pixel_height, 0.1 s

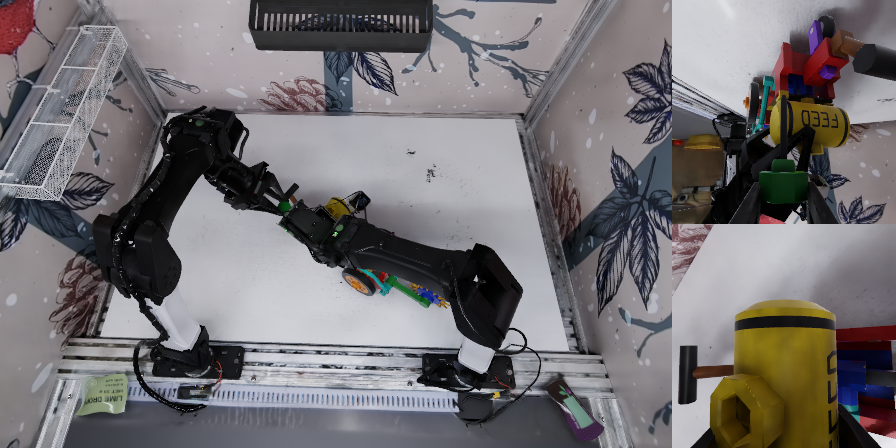R -31 777 394, -5 76 65, 69 50 -52, 60. L -128 708 406, 68 71 -18, 29 -3 96, 29. Camera 908, -1 89 45, 100 1 0

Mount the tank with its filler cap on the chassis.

R327226129498501499459 L281206200500500500471
